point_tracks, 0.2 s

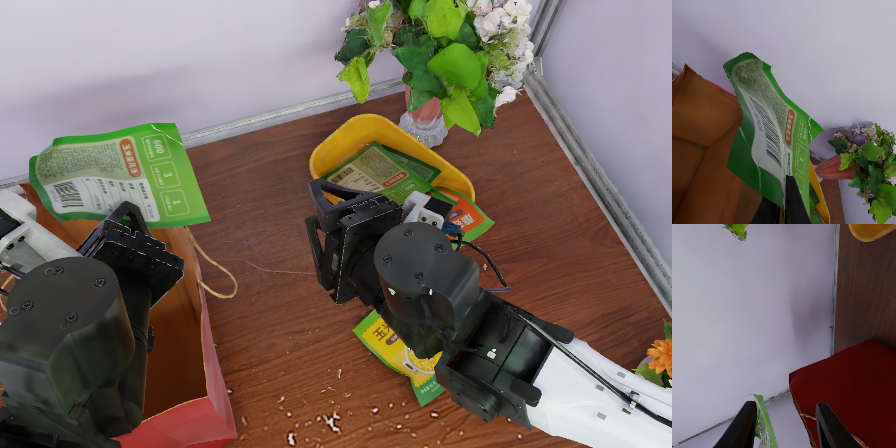R -18 -18 568, -56 -57 60, -9 76 64, 45. L -188 -5 487, -17 -68 71, 68 -61 -41, 5. Camera 774, -1 -46 -89
0: (389.9, 279.6, 0.496)
1: (321.3, 181.2, 0.547)
2: (317.0, 230.1, 0.589)
10: (108.4, 328.2, 0.401)
11: (133.1, 210.0, 0.481)
12: (118.4, 227.3, 0.492)

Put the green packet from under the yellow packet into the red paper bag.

0: (407.0, 267.7, 0.527)
1: (343.4, 189.2, 0.600)
2: (344.9, 239.6, 0.634)
10: (65.8, 356.8, 0.381)
11: (105.9, 242.5, 0.473)
12: (90.9, 255.7, 0.479)
